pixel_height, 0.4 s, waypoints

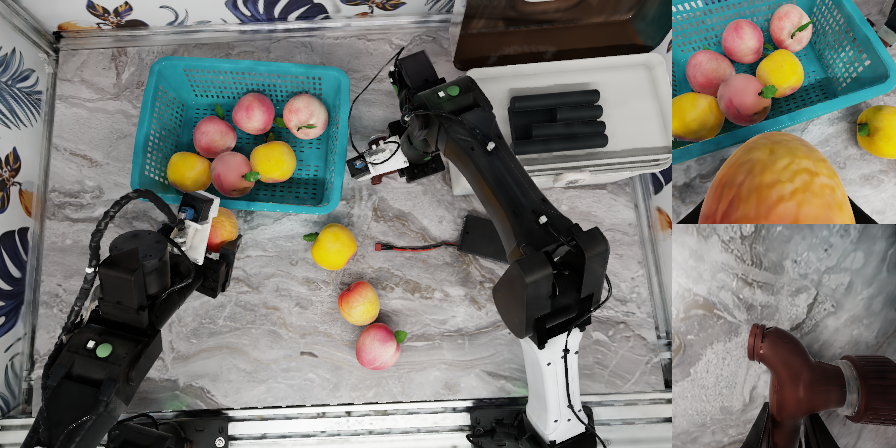R 104 744 246, -14 99 1, -33 -5 94, 23. L -194 642 101, 26 72 65, 92 1 -38, 63. Camera 787, -2 98 18, 100 2 0

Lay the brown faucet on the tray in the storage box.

R412163126505501502477 L218243139496504502459
